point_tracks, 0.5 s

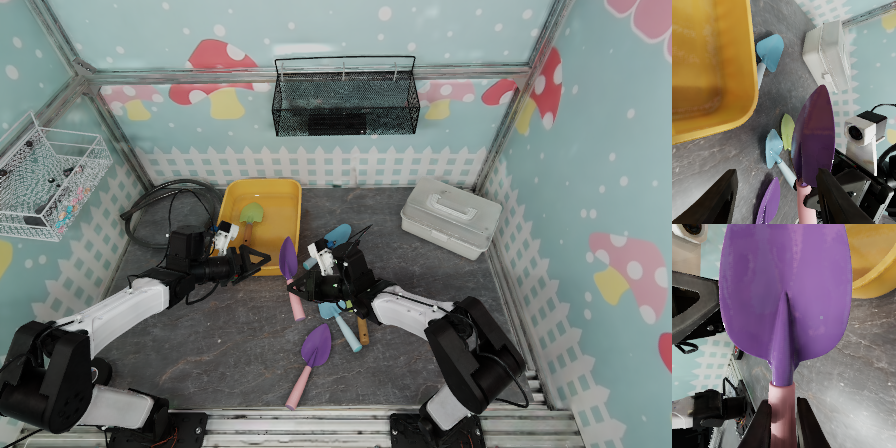R -99 154 839, -88 10 47, 48 26 84, 18. L -188 99 858, 79 -3 62, 54 -44 -72, 57. Camera 887, 0 -62 -78
0: (338.7, 287.3, 0.782)
1: (290.3, 286.9, 0.823)
2: (299.5, 288.6, 0.855)
10: (211.2, 269.2, 0.785)
11: (266.4, 258.2, 0.831)
12: (254.3, 269.4, 0.886)

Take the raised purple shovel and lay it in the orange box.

0: (344.6, 274.2, 0.780)
1: (294.4, 259.6, 0.798)
2: (296.3, 262.0, 0.816)
10: (217.3, 284.8, 0.761)
11: (271.2, 264.6, 0.761)
12: (271.1, 275.2, 0.830)
